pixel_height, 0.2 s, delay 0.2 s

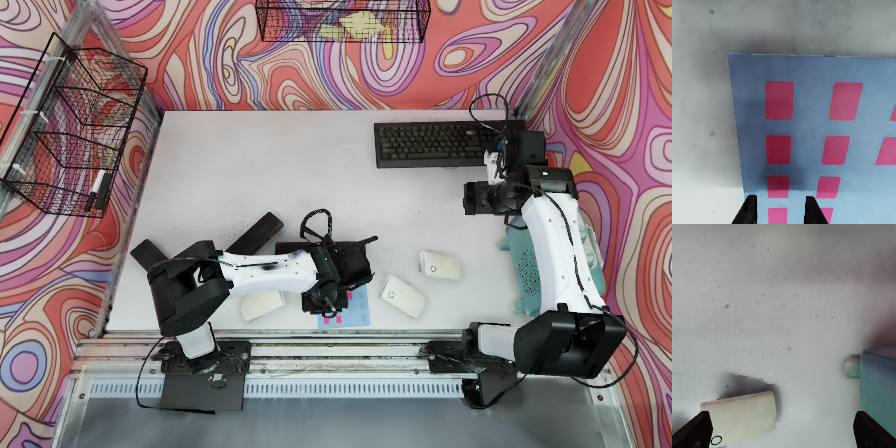R 319 736 435, 0 92 40, 100 0 0, 80. L -32 920 257, 1 100 -1, 100 -1 9, 25. Camera 945, -1 89 46, 100 1 0

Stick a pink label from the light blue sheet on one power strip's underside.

R485203209500500500499 L325306023500499501499
